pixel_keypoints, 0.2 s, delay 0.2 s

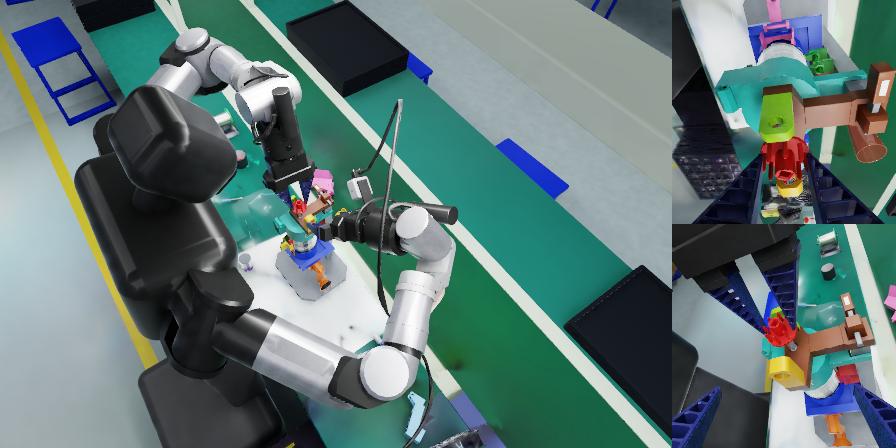R -21 -12 1010, -68 -20 70, 73 -24 64, 102. L -92 -51 1060, 12 69 71, 87 -42 26, 35. Camera 1228, 0 -53 -84

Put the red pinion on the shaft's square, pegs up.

R529508500470502498511482502 L453415507469468505455477508
